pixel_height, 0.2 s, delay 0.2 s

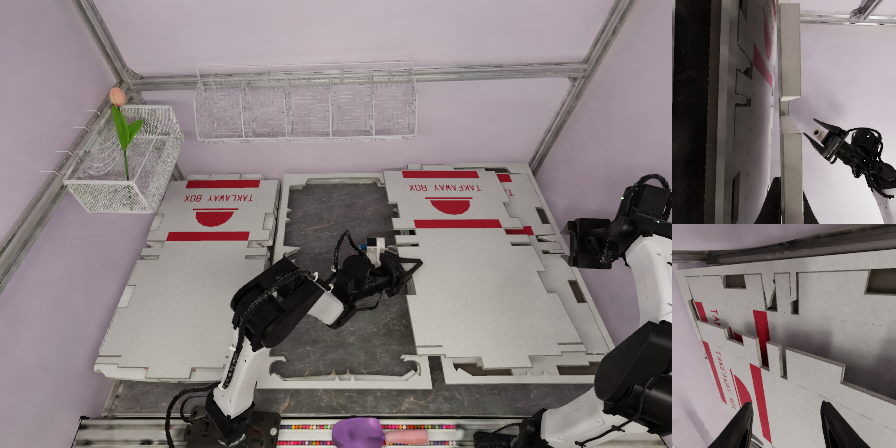R 500 682 450, -3 84 54, -6 54 -84, 49. L 172 758 449, 92 5 40, 2 -100 6, 7. Camera 876, -3 79 61, 100 3 0

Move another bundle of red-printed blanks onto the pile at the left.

R567244193500500500499 L418257156513500491493
